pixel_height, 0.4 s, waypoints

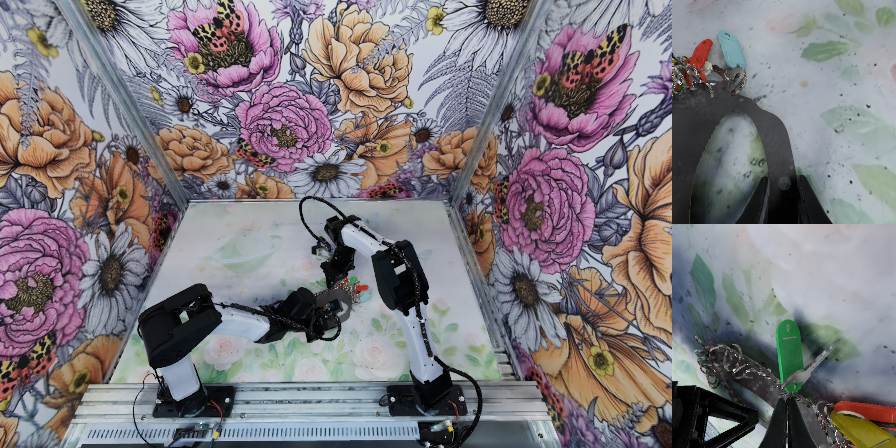R -23 844 456, -32 90 -30, 67 44 60, 2. L -16 871 343, 70 67 24, 27 6 -96, 19. Camera 885, 0 76 65, 100 0 0

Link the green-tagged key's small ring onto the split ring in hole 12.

R328281053501501500498 L332322010499501501481
